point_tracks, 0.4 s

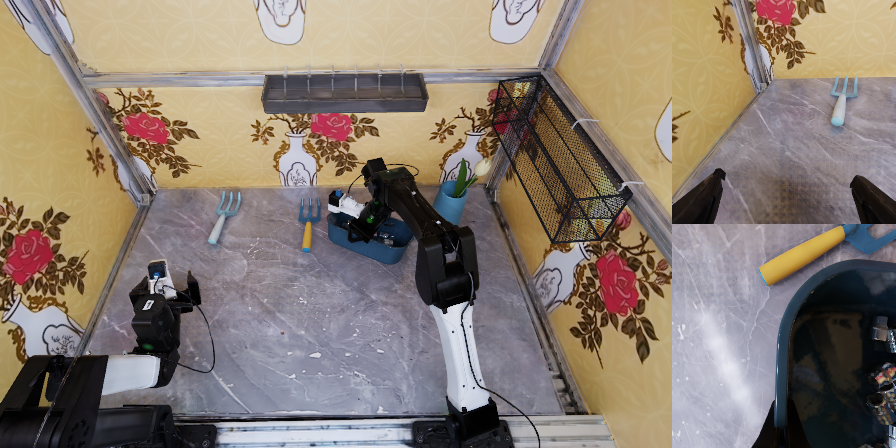R 44 37 977, -43 54 72, 45 -56 69, 5. L -402 132 872, -31 -58 75, 95 -13 29, 92. Camera 875, -1 -64 -77
0: (375.5, 212.5, 0.891)
1: (350.6, 240.4, 0.969)
2: (354.5, 235.0, 0.986)
10: (166.1, 317.7, 0.782)
11: (192.9, 275.1, 0.889)
12: (142.4, 283.1, 0.856)

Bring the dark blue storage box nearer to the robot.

0: (385.0, 202.7, 0.850)
1: (351.7, 227.9, 0.924)
2: (356.5, 225.9, 0.938)
10: (166.1, 317.7, 0.782)
11: (192.9, 275.1, 0.889)
12: (142.4, 283.0, 0.856)
